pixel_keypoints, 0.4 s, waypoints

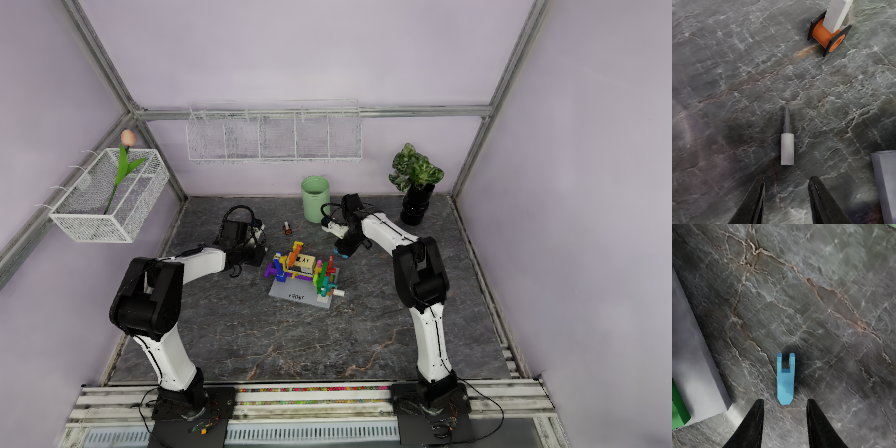R 26 85 996, -29 42 86, 56 -65 51, 33. L -269 101 1000, 18 7 98, 95 24 -19, 30. Camera 878, 0 -63 -77

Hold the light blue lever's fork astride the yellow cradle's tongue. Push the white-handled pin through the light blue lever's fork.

R518517513502543514509530509 L408543514431542513421538511
